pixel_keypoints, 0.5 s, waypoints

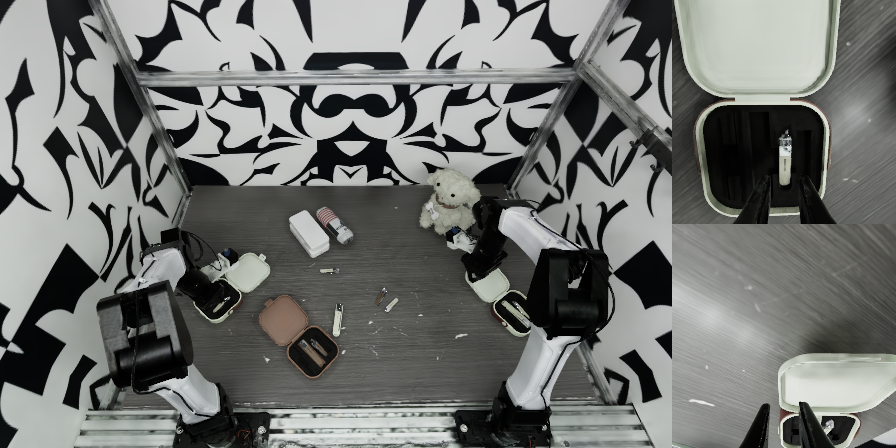R 376 140 933, 3 68 73, 82 -43 37, 19. L -314 192 909, 18 49 86, 78 47 -42, 18. Camera 885, 1 -63 -78

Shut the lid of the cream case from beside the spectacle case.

R647534504632582502641573498 L358586500385614502378604498
